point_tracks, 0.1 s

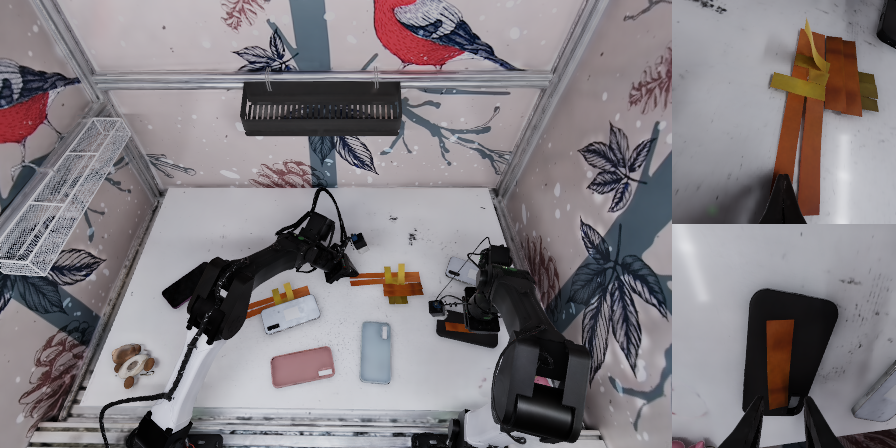R 330 235 895, 5 53 85, 7 -85 52, 32. L 51 138 1034, 74 41 54, 19 64 -75, 0. Camera 912, -1 -62 -78
0: (486.4, 303.6, 0.794)
1: (472.9, 331.2, 0.882)
2: (470.3, 310.1, 0.909)
10: (321.9, 257.7, 0.969)
11: (355.0, 275.9, 1.026)
12: (353.4, 270.6, 1.041)

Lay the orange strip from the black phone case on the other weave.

0: (480.4, 302.3, 0.809)
1: (467.8, 332.2, 0.892)
2: (465.3, 311.4, 0.922)
10: (321.2, 259.8, 0.974)
11: (353.5, 278.6, 1.031)
12: (351.8, 273.5, 1.047)
